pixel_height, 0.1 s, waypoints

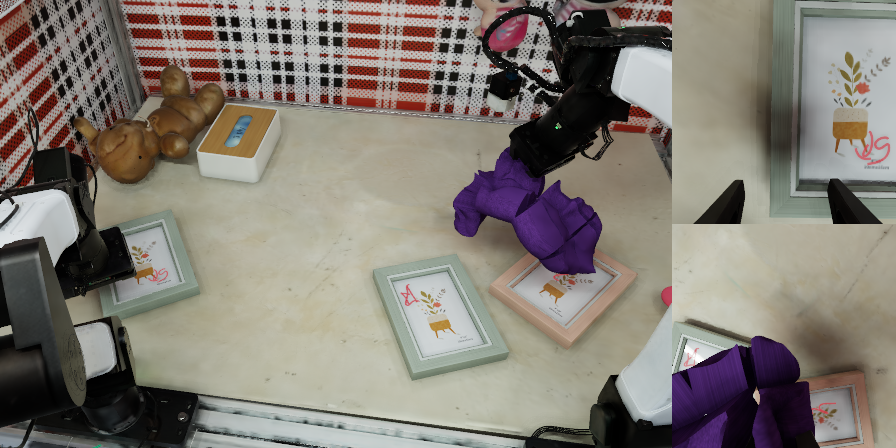R 259 506 628, -25 91 34, 83 2 56, 13. L -344 636 535, -15 92 35, 90 -2 43, 52. Camera 694, 0 70 72, 100 0 0

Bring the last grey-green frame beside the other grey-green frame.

R518171186500501499487 L099270064508503506501
